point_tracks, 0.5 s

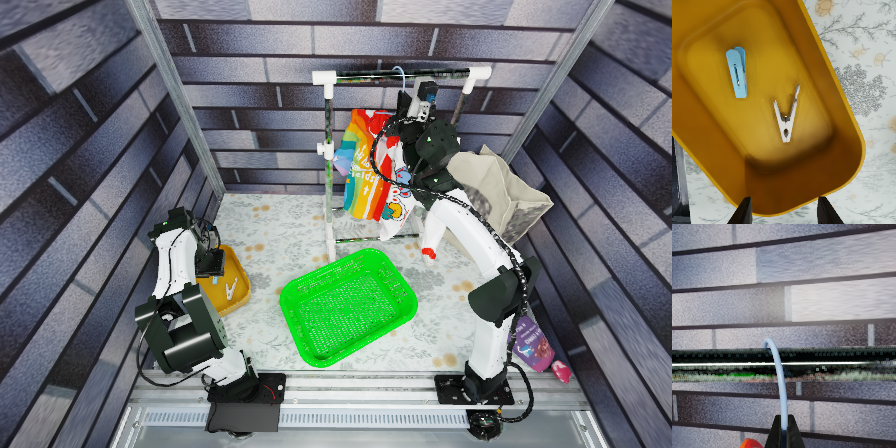R 157 -306 642, -16 -95 25, 98 -12 15, 3. L -357 145 793, -2 52 85, 100 -6 6, 39. Camera 865, 2 -62 -78
0: (413.4, 139.7, 0.612)
1: (397.2, 95.9, 0.640)
2: (406.5, 95.5, 0.644)
10: (197.7, 256.2, 0.690)
11: (225.1, 272.5, 0.794)
12: (204.6, 273.9, 0.791)

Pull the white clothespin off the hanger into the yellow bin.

0: (413.8, 140.5, 0.610)
1: (398.3, 97.0, 0.641)
2: (406.3, 96.7, 0.644)
10: (196.2, 253.8, 0.680)
11: (223.9, 269.4, 0.787)
12: (203.0, 270.6, 0.783)
